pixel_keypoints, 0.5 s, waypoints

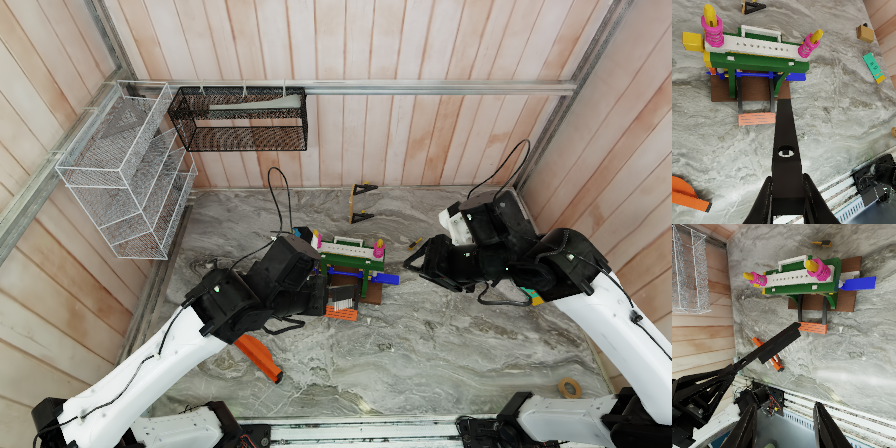R 148 80 654, -58 18 79, 76 45 46, 41. L -31 128 679, 41 10 91, 91 -4 -41, 20. Camera 887, 0 -63 -78

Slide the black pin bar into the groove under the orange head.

R581526544528521561551558539 L461617467491567481482559458
